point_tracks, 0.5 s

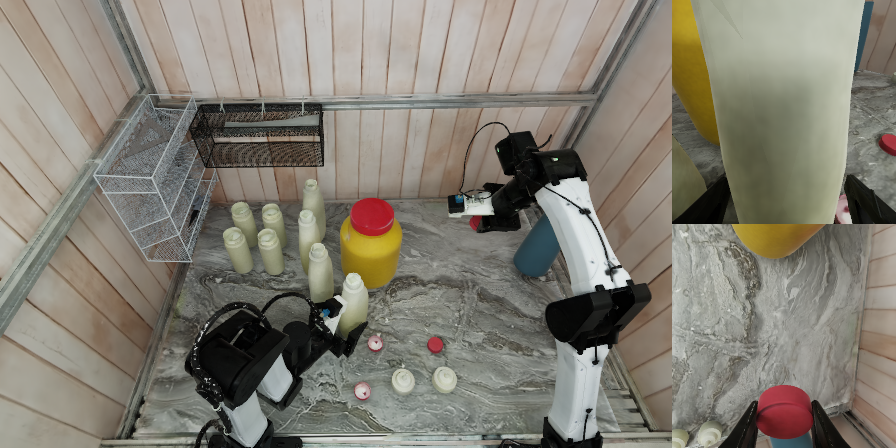R 330 -5 848, -17 38 91, 1 -92 39, 38. L 33 217 894, 69 -44 58, 72 51 -47, 84. Camera 911, -3 -66 -75
0: (512.2, 198.3, 0.739)
1: (482.3, 233.5, 0.836)
2: (478.8, 210.3, 0.859)
10: (313.7, 345.4, 0.824)
11: (366.0, 328.1, 0.870)
12: (334.1, 301.1, 0.918)

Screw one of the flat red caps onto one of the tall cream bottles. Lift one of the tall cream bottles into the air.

0: (512.3, 198.3, 0.739)
1: (481.2, 225.8, 0.844)
2: (480.0, 217.8, 0.851)
10: (317.5, 340.9, 0.830)
11: (369.4, 321.8, 0.870)
12: (337.6, 295.6, 0.918)
